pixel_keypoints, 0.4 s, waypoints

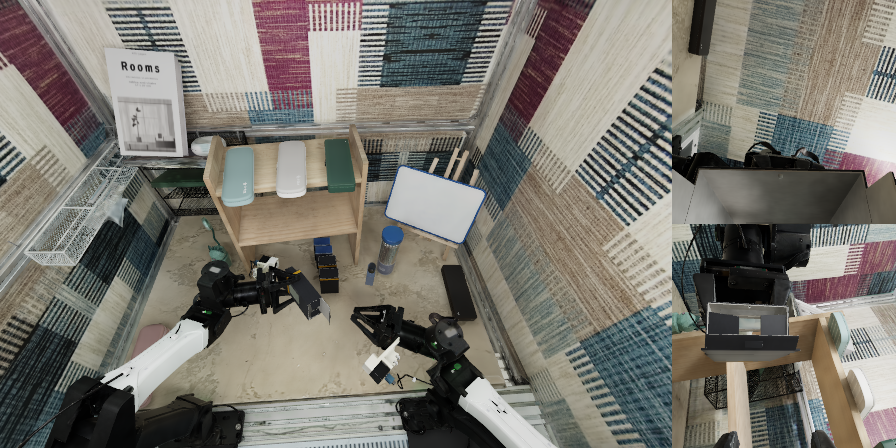R 50 209 643, -94 -33 12, 14 -66 -73, 32. L -102 158 710, 98 -9 16, 3 -80 -60, 61. Camera 900, 0 -64 -77

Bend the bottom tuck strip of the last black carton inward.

R564666498510655480513642490 L410604500459580503461608497
